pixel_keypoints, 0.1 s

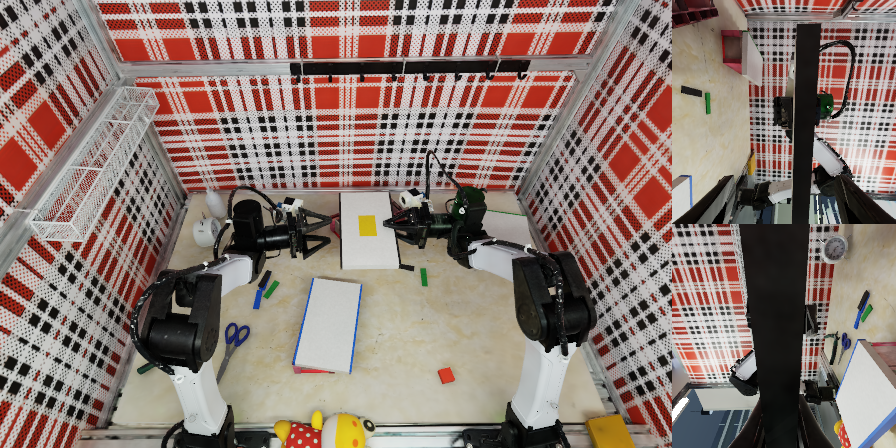R 122 7 842, -100 2 0, 1 65 76, 16. L -25 16 853, 98 -13 17, 5 -66 -75, 70. Camera 890, -1 -63 -77

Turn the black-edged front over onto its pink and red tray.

R602503500552500507551508493 L454509509505489494504521486
